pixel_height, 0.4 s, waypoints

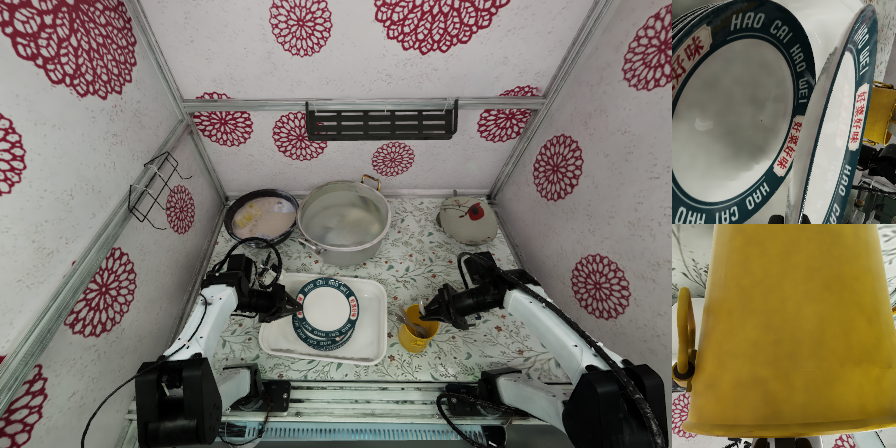R 219 719 289, -75 66 0, -3 -4 -100, 10. L -122 721 313, 79 61 10, 60 -79 10, 4. Camera 857, -2 76 64, 100 2 0

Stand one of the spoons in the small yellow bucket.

R426316141500500502490 L297308137500500501496
